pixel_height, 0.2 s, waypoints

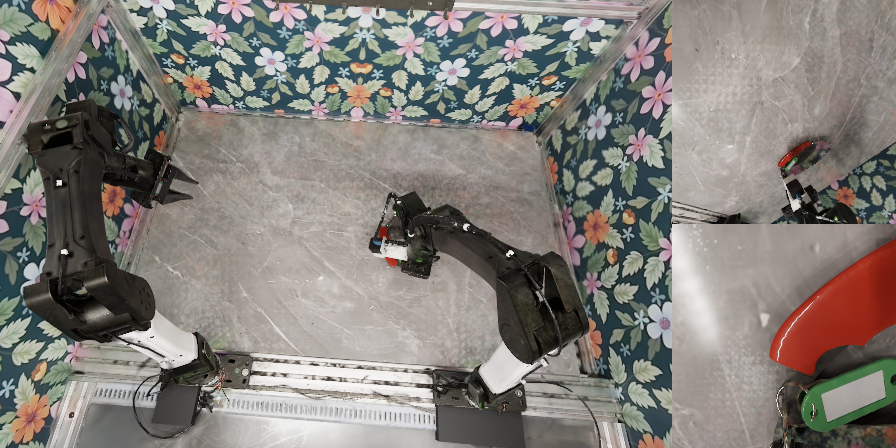R 197 851 262, 2 100 -4, 27 3 96, 1. L -298 622 355, 51 84 20, 40 -44 81, 28. Camera 884, 0 91 41, 100 0 0

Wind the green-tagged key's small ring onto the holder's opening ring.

R411263037504500501499 L188188262500502500499
